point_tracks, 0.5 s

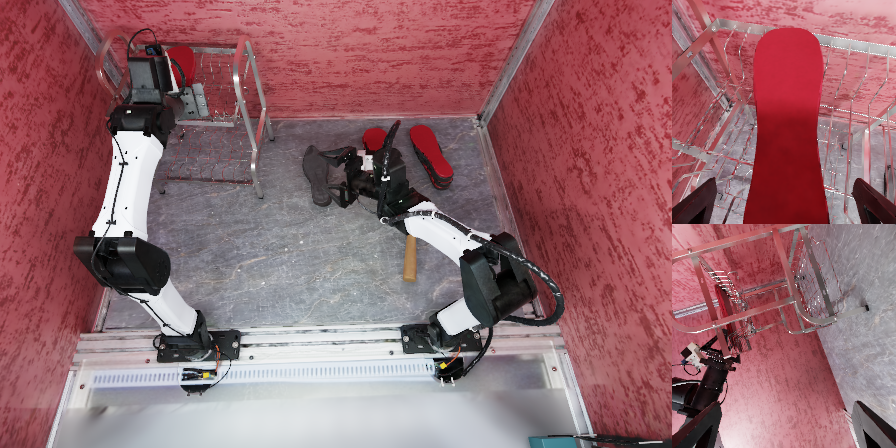R -26 -128 872, -85 -32 43, 8 72 69, 94. L -367 -290 831, -19 -46 87, 98 -18 11, 94. Camera 955, 1 -46 -89
0: (368.9, 184.9, 0.821)
1: (323.0, 151.5, 0.833)
2: (327.7, 189.9, 0.912)
10: (166.9, 108.8, 0.726)
11: (203.4, 96.1, 0.837)
12: (153.1, 103.2, 0.824)

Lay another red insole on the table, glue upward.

0: (365.5, 183.7, 0.816)
1: (319.1, 148.5, 0.814)
2: (321.0, 186.7, 0.897)
10: (167.2, 108.9, 0.728)
11: (203.7, 96.2, 0.838)
12: (153.3, 103.6, 0.825)
